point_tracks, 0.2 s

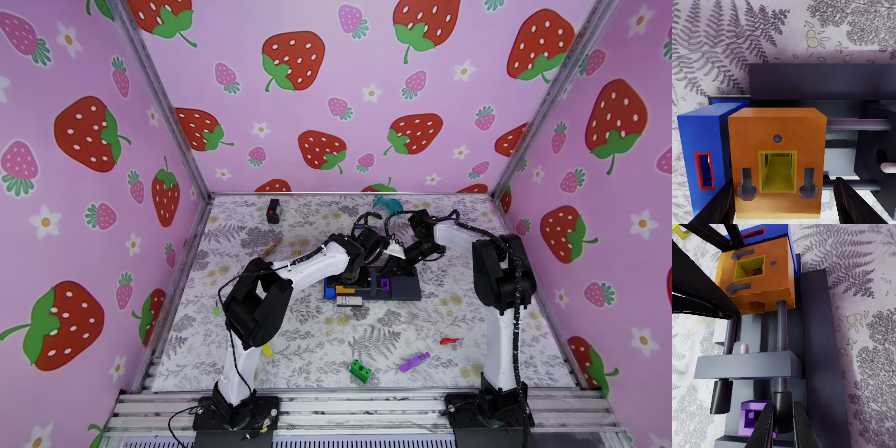R 152 151 951, -71 56 43, 3 -59 81, 14. L 34 173 912, 1 43 90, 100 1 -2, 67. Camera 883, 0 -64 -77
0: (416.6, 252.6, 0.900)
1: (385.5, 276.6, 0.938)
2: (384.3, 268.8, 0.965)
10: (348.3, 270.2, 0.804)
11: (362.0, 282.4, 0.911)
12: (332.6, 281.9, 0.913)

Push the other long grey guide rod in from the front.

0: (413.0, 252.4, 0.901)
1: (382.0, 274.9, 0.945)
2: (381.4, 270.3, 0.961)
10: (348.3, 270.2, 0.804)
11: (362.0, 282.4, 0.911)
12: (332.7, 282.0, 0.913)
